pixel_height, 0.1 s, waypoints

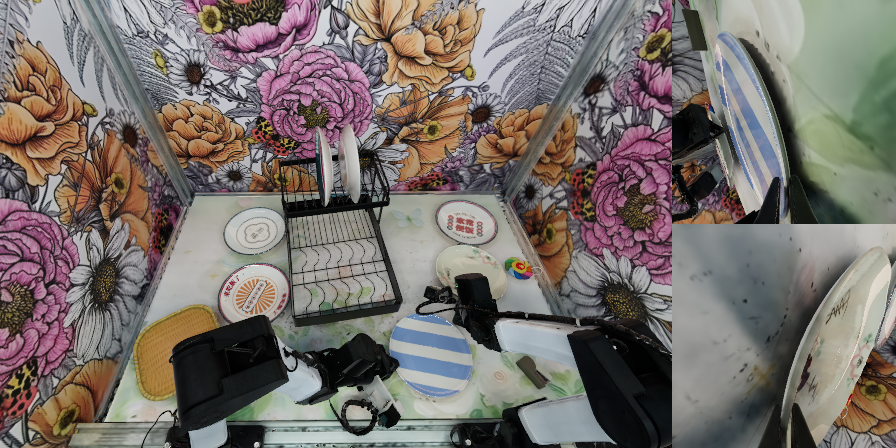R 358 769 384, 29 71 64, 28 -70 66, 7. L 137 774 220, 77 59 25, -56 81 -17, 8. Camera 794, 0 76 65, 100 0 0

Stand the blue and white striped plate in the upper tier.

R467296030503498502493 L395363023499498499492
